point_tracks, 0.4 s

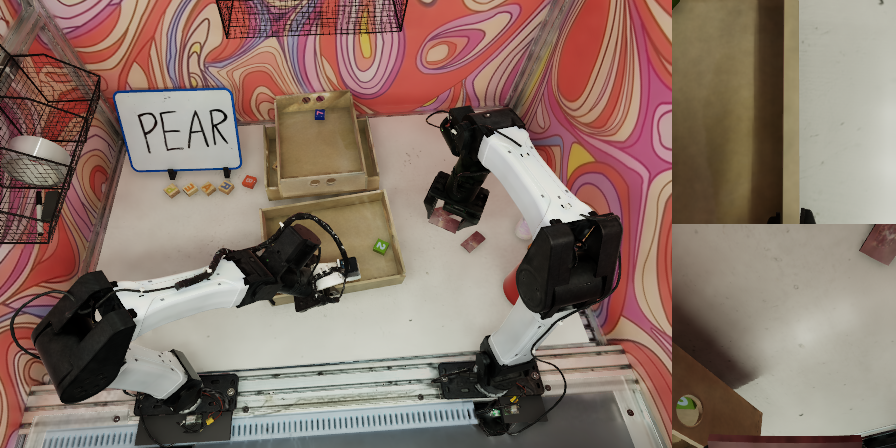R 224 -10 824, -8 58 81, 89 41 -20, 58. L -9 139 848, 58 27 77, 16 89 -43, 7. Camera 870, -2 -51 -86
0: (465.9, 179.9, 0.727)
1: (427.9, 211.6, 0.831)
2: (463.8, 226.9, 0.816)
10: (294.0, 281.2, 0.756)
11: (332.9, 296.2, 0.842)
12: (330.9, 284.1, 0.853)

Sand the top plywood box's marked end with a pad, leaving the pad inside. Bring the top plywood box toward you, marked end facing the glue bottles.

0: (418.0, 195.7, 0.739)
1: (396.2, 233.8, 0.833)
2: (412.9, 240.9, 0.824)
10: (293.0, 285.9, 0.785)
11: (330.4, 305.2, 0.866)
12: (329.7, 295.5, 0.877)
